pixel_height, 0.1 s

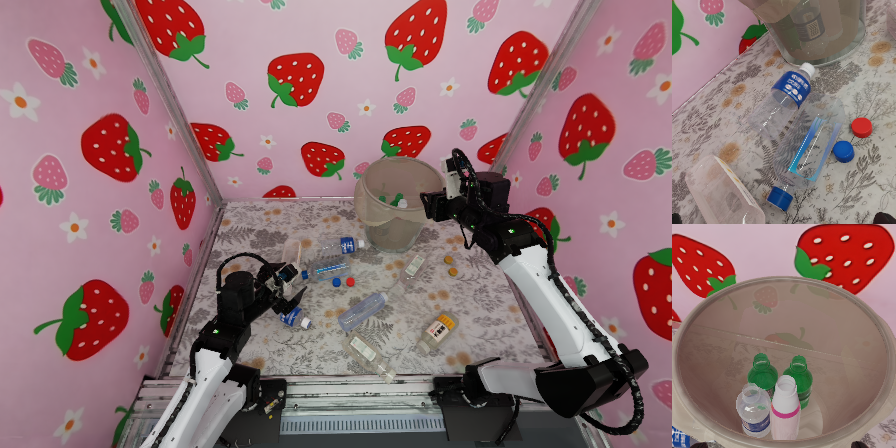R 257 503 516, -23 39 89, 97 0 26, 65. L -126 669 362, 54 39 75, 67 35 -66, 86. Camera 883, -1 77 64, 100 1 0

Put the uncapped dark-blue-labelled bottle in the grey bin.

done
